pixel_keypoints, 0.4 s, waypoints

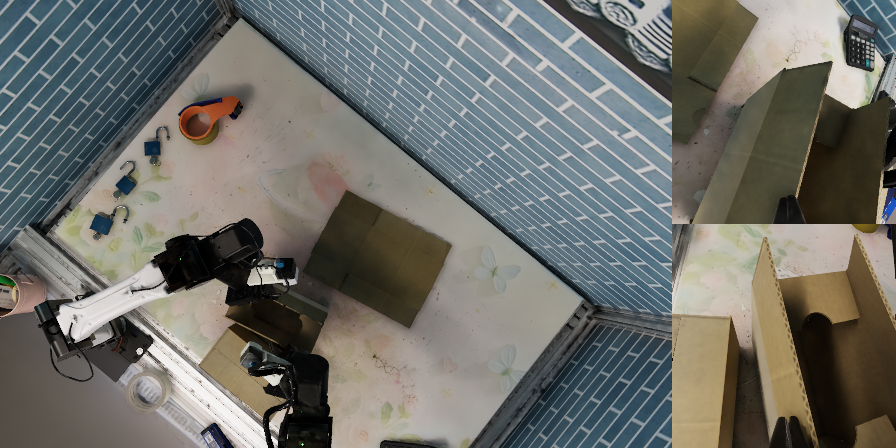R -124 250 1120, -46 -45 76, 60 -79 -11, 0. L -130 143 1112, 56 49 67, -8 83 -55, 0. Camera 1355, 0 -8 -100

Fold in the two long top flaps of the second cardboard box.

R475727532447677529451665529 L390578537429621536430608536
